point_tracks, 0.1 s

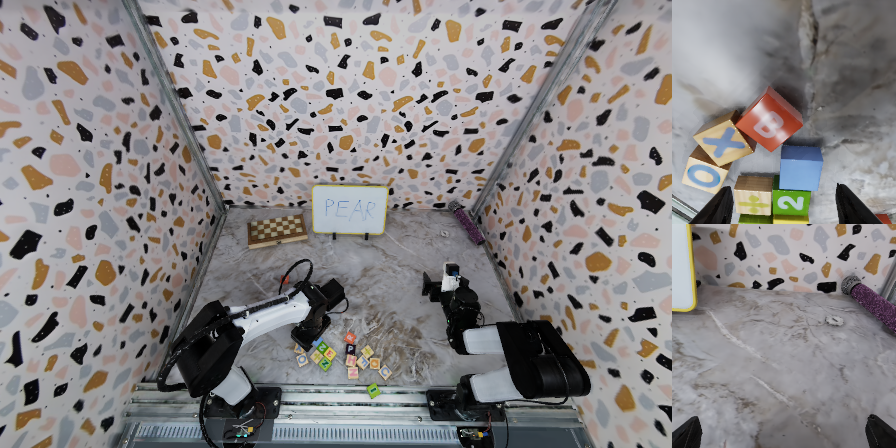R 351 173 897, 3 -56 83, 100 -3 -6, 94. L -73 343 806, -4 68 73, 61 -56 56, 58. Camera 883, 2 -66 -75
0: (451.5, 303.9, 0.798)
1: (422.7, 275.5, 0.900)
2: (457.0, 274.8, 0.894)
10: (311.0, 320.6, 0.718)
11: (320.4, 326.9, 0.828)
12: (303.3, 347.5, 0.784)

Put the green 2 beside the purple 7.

0: (451.6, 303.9, 0.798)
1: (422.7, 275.5, 0.900)
2: (457.0, 274.8, 0.894)
10: (312.5, 322.0, 0.720)
11: (322.9, 327.2, 0.831)
12: (305.6, 347.8, 0.789)
